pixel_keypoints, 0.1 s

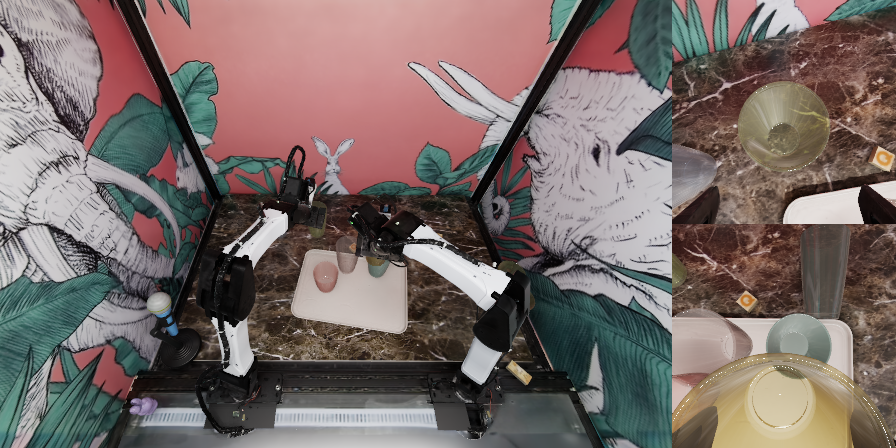R 125 73 804, 7 18 98, 99 12 -9, 81. L -91 -33 939, 20 -1 98, 95 24 -19, 89. Camera 882, 1 -63 -77

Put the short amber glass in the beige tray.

R542553476524550482555557479 L462484500490492499458480501
